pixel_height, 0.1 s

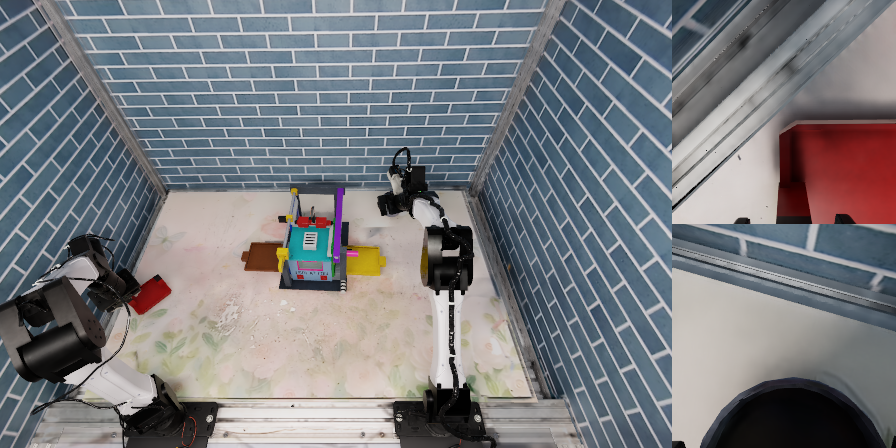R 182 821 760, -23 71 67, 95 0 32, 95. L -596 824 405, -19 97 17, 67 0 74, 40. Camera 875, -1 78 63, 100 2 0

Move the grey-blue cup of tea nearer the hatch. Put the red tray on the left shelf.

R393201051500502500501 L127298051500500500501
